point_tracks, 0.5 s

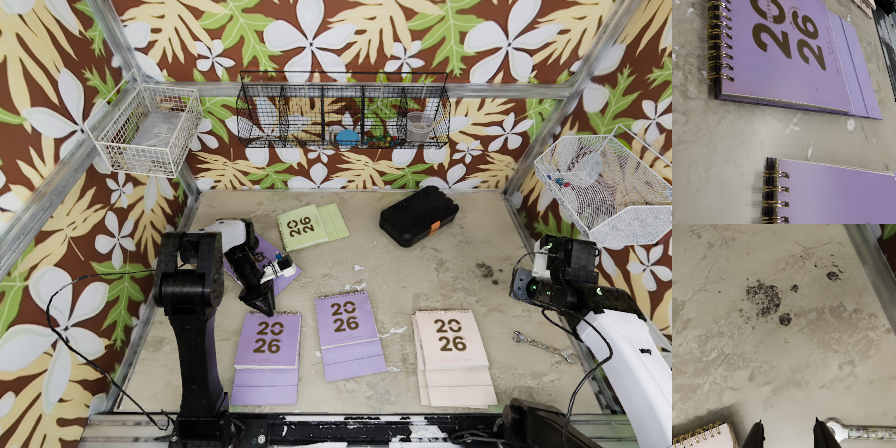R 431 143 693, 20 10 98, 94 27 -22, 29. L -176 228 807, 41 87 28, 0 31 -95, 23. Camera 795, 0 -63 -78
0: (549.4, 292.3, 0.576)
1: (512.3, 282.8, 0.699)
2: (535.1, 289.5, 0.688)
10: (248.0, 272.4, 0.773)
11: (268.4, 314.1, 0.786)
12: (271.6, 304.8, 0.828)

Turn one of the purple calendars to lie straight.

0: (549.4, 292.3, 0.576)
1: (512.2, 282.9, 0.699)
2: (535.2, 289.6, 0.688)
10: (242.6, 262.0, 0.744)
11: (265.2, 303.9, 0.764)
12: (268.3, 294.3, 0.804)
